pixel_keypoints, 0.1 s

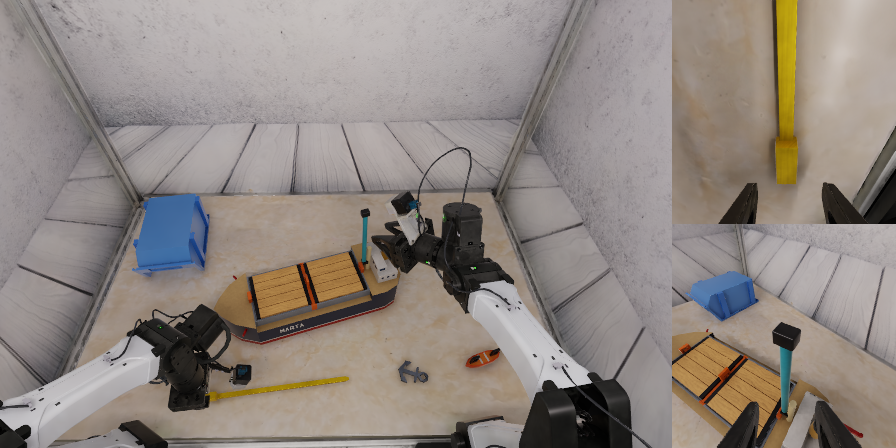R 100 20 788, -68 -25 69, 68 -57 46, 43. L -281 352 792, -1 66 75, 13 74 -66, 43. Camera 865, -1 -66 -75

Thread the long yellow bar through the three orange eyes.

R597540500537529498558501502 L352722516368778515371727518
